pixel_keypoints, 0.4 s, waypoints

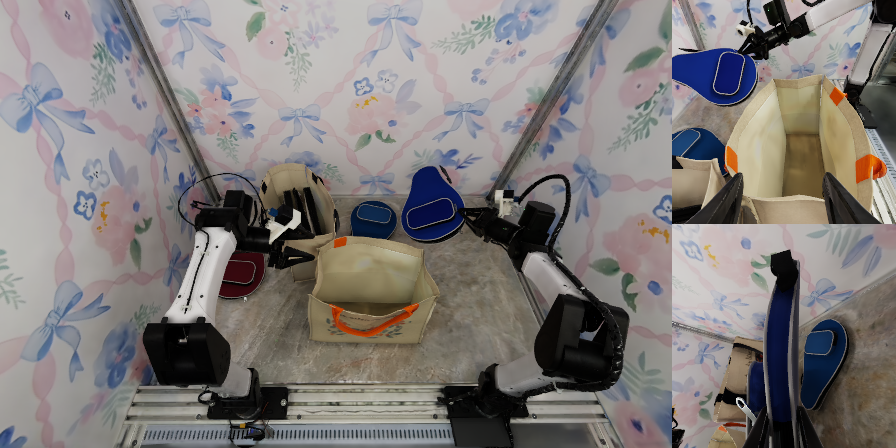R 370 -31 846, -61 -44 66, 48 46 75, 19. L -64 52 688, 96 14 26, 6 77 -63, 59. Camera 900, 0 -63 -78

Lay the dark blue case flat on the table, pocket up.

R660566631627532632626539611 L421523499473556495473511502
